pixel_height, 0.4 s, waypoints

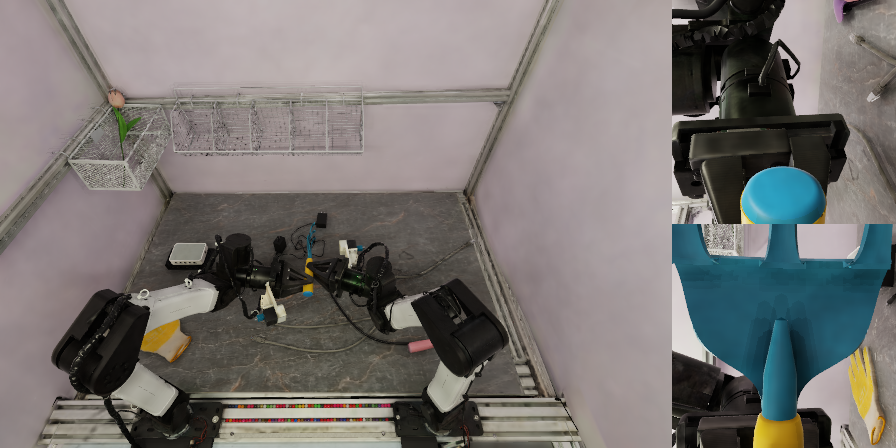R -66 698 429, -94 1 35, 1 100 1, 20. L -78 697 387, 98 19 -3, -19 98 -2, 23. Camera 878, -1 77 64, 100 1 0

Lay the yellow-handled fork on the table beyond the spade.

R313269180500500500480 L307283181500500500536
